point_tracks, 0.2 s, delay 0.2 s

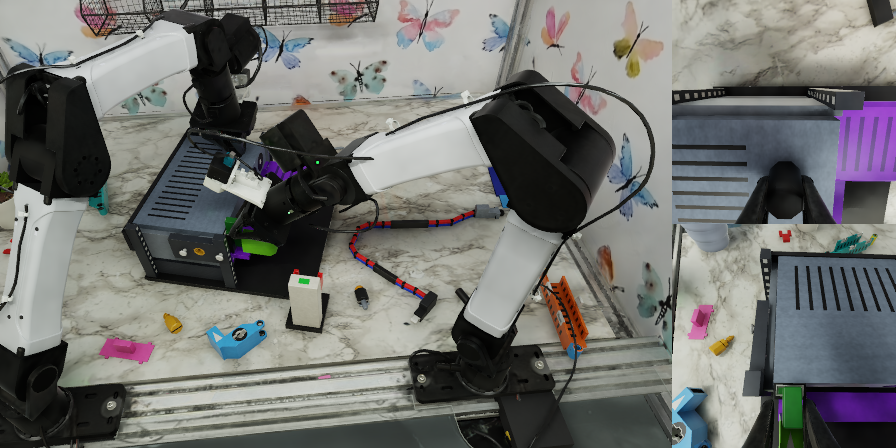R -151 5 758, -75 34 57, 16 -74 66, 23. L -185 -142 881, 2 48 88, 99 13 -9, 24. Camera 685, -1 -69 -72
0: (293.1, 198.7, 0.690)
1: (235.2, 237.5, 0.744)
2: (243.3, 217.0, 0.772)
10: (218.9, 99.3, 0.776)
11: (245.8, 147.5, 0.879)
12: (222.3, 144.7, 0.883)

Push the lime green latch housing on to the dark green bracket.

0: (297.4, 201.7, 0.694)
1: (241.9, 241.5, 0.750)
2: (250.0, 221.5, 0.779)
10: (219.1, 99.4, 0.776)
11: (240.8, 146.7, 0.880)
12: (230.2, 145.5, 0.882)
